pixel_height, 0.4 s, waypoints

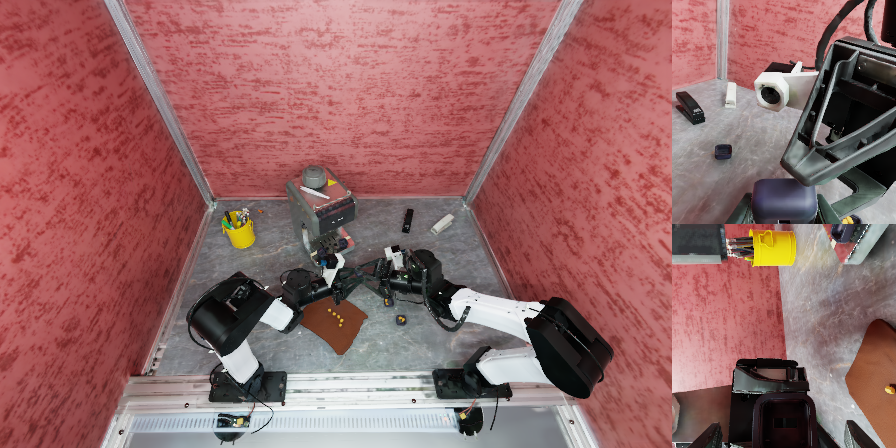R 84 695 391, -90 30 32, 30 95 -6, 61. L 67 705 395, 92 3 39, 39 -17 -90, 30. Camera 870, 1 77 64, 100 -1 0

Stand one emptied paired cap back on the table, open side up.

R363275174500500500486 L356276164500500500489
